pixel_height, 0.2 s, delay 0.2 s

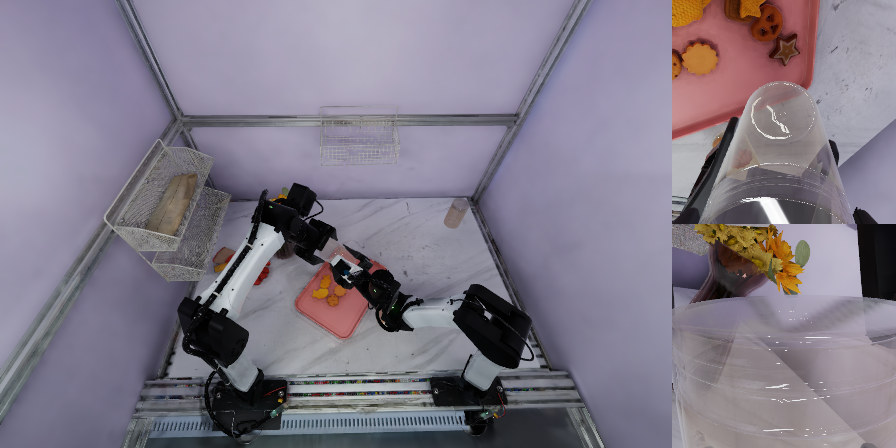R 9 708 450, -62 1 78, 67 -52 54, 63. L -26 651 438, 49 85 20, 51 -47 72, 66. Camera 899, 0 78 63, 100 0 0

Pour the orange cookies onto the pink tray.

R339256191500499500488 L328249250547583523484
